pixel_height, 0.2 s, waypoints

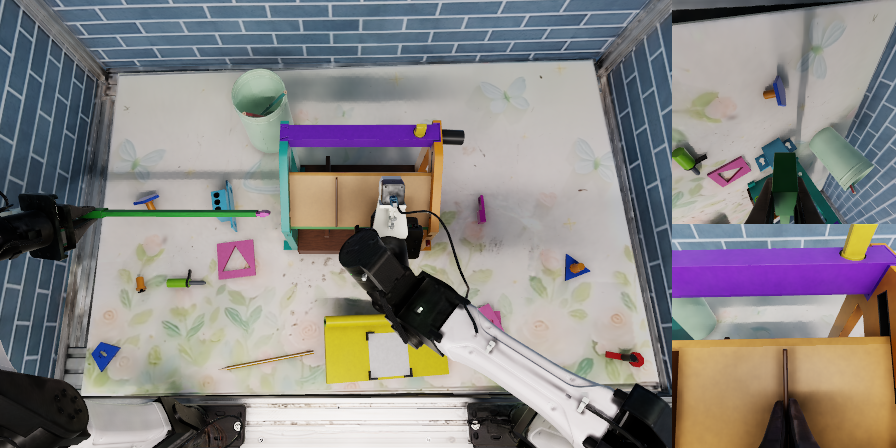R 67 688 214, 1 49 87, 100 0 -1, 3. L -445 698 206, 28 83 48, 0 -50 87, 14. Camera 868, -2 97 26, 100 2 0

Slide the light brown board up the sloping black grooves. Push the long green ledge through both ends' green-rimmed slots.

R383197186498500500497 L087215170500500500486
